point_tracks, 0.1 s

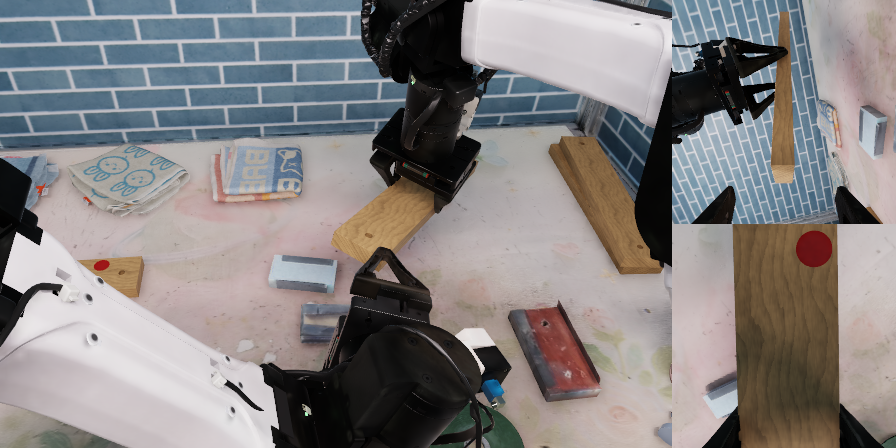R 97 -38 675, 0 55 84, 83 46 -31, 58. L 37 59 534, 6 -57 82, -24 79 57, 66. Camera 561, 3 -75 -66
0: (431.1, 121.7, 0.575)
1: (389.1, 177.8, 0.687)
2: (446.3, 206.8, 0.663)
10: (373.9, 389.5, 0.436)
11: (362.8, 318.2, 0.559)
12: (388.1, 252.0, 0.510)

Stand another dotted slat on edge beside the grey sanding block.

0: (429.8, 122.5, 0.577)
1: (402.2, 185.3, 0.683)
2: (429.7, 199.3, 0.672)
10: (373.8, 389.1, 0.436)
11: (362.8, 317.7, 0.558)
12: (388.0, 251.9, 0.510)
